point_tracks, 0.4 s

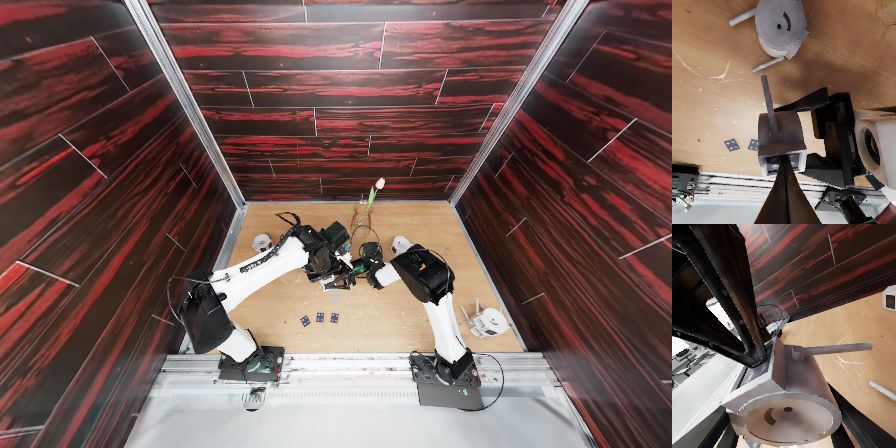R -30 200 730, -92 32 -23, -33 -33 88, 72. L -35 168 686, 10 50 86, 93 -35 10, 0. Camera 795, -1 -63 -78
0: (357.4, 267.4, 0.757)
1: (331.5, 287.2, 0.689)
2: (324.0, 272.5, 0.770)
10: (319.8, 261.2, 0.584)
11: (328.4, 272.3, 0.687)
12: (322.9, 274.5, 0.685)

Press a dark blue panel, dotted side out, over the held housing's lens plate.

0: (357.6, 266.5, 0.748)
1: (329.7, 283.1, 0.698)
2: (325.3, 274.2, 0.742)
10: (318.1, 261.9, 0.621)
11: (327.5, 275.6, 0.718)
12: (322.2, 277.7, 0.716)
